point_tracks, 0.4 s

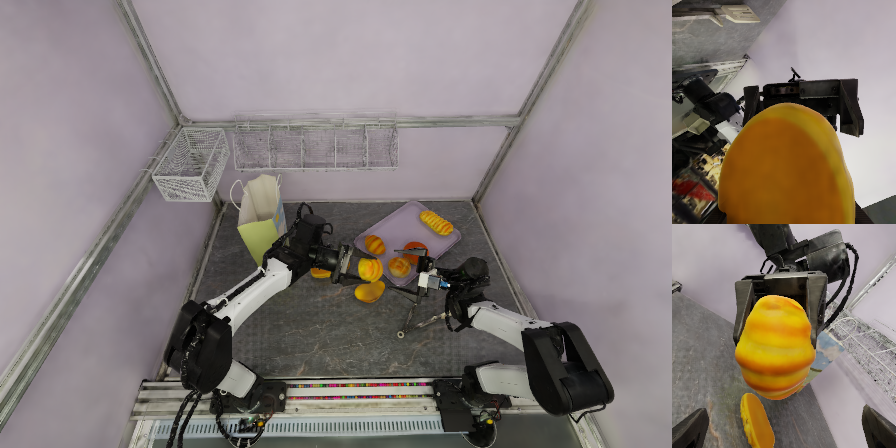R 162 124 738, -98 -18 6, 18 -98 0, 97. L 84 119 718, 96 25 11, 26 -96 -7, 58. Camera 900, 0 -64 -77
0: (441.1, 278.3, 0.730)
1: (392.5, 291.3, 0.738)
2: (400.1, 248.7, 0.738)
10: (323.7, 258.3, 0.704)
11: (372.0, 255.1, 0.715)
12: (363.9, 283.5, 0.720)

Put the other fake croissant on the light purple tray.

0: (440.0, 276.8, 0.726)
1: (392.0, 291.8, 0.726)
2: (399.3, 248.5, 0.719)
10: (324.1, 256.4, 0.699)
11: (371.4, 258.7, 0.707)
12: (366.5, 276.3, 0.712)
